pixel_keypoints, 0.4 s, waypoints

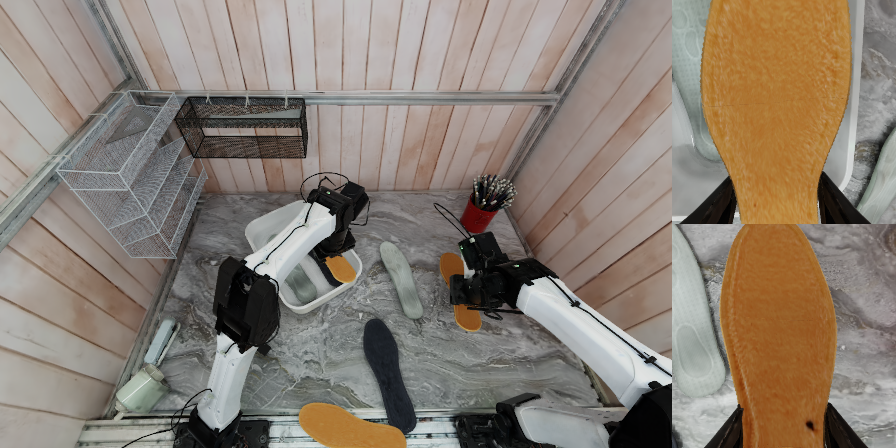R 319 176 740, 8 33 94, 99 6 -10, 56. L -17 77 803, -8 44 89, 88 -40 28, 57. Camera 801, 0 -63 -77

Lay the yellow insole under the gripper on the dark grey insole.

R626566500600571501614571511 L472499478478523475466532488
